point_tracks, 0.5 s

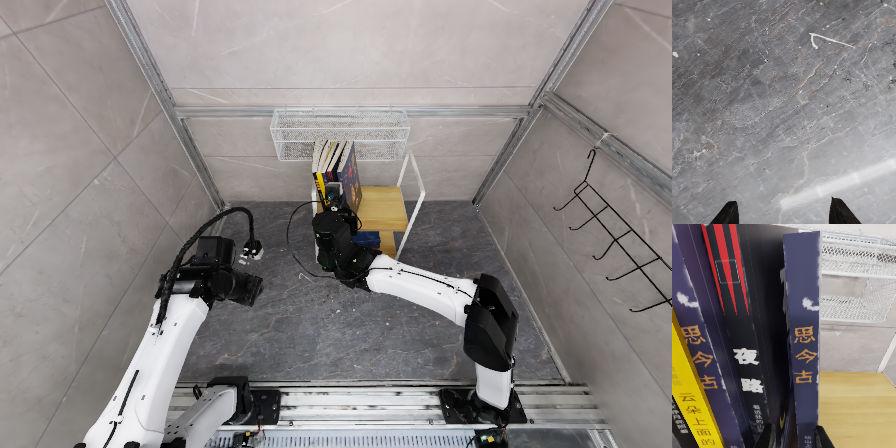R 14 -57 665, 15 -72 68, 98 4 -17, 19. L -224 168 655, 14 28 95, 94 25 -21, 50. Camera 801, 0 -65 -76
0: (334.4, 236.5, 0.584)
1: (333.9, 202.8, 0.669)
2: (348.4, 203.1, 0.662)
10: (226.5, 285.0, 0.541)
11: (263.2, 291.2, 0.648)
12: (240.3, 283.1, 0.663)

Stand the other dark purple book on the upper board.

0: (331.8, 253.3, 0.525)
1: (334.5, 214.1, 0.610)
2: (350.2, 215.0, 0.601)
10: (226.4, 285.1, 0.541)
11: (263.0, 291.2, 0.648)
12: (240.5, 283.2, 0.663)
